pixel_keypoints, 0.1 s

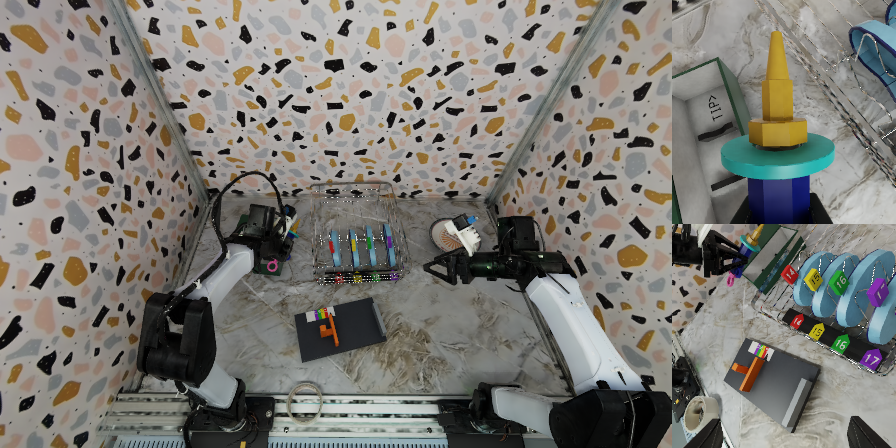R 240 96 718, -78 6 62, 61 -13 78, 70. L -155 59 886, 21 4 98, 89 41 -21, 28. Camera 870, 2 -64 -77

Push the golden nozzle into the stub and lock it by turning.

R664568494603565540625534506 L419518551437536544426534536
